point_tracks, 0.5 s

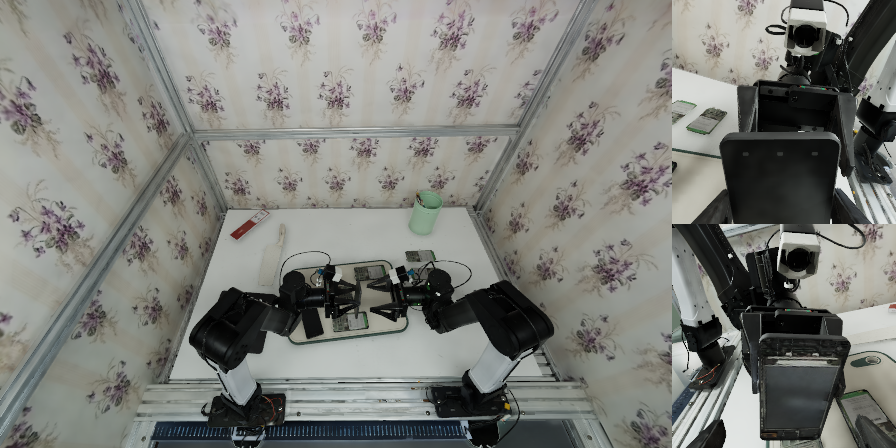R 107 214 796, -100 3 -1, -2 -61 79, 76. L 54 209 800, 100 -4 7, 7 53 -84, 57. Camera 899, -1 -67 -75
0: (413.9, 296.1, 0.796)
1: (375.0, 311.9, 0.758)
2: (370.7, 284.5, 0.834)
10: (313.4, 297.8, 0.792)
11: (356.4, 305.9, 0.768)
12: (352.9, 286.2, 0.832)

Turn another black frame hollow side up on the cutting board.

10: (311.8, 295.5, 0.780)
11: (354.9, 303.4, 0.750)
12: (352.8, 283.0, 0.807)
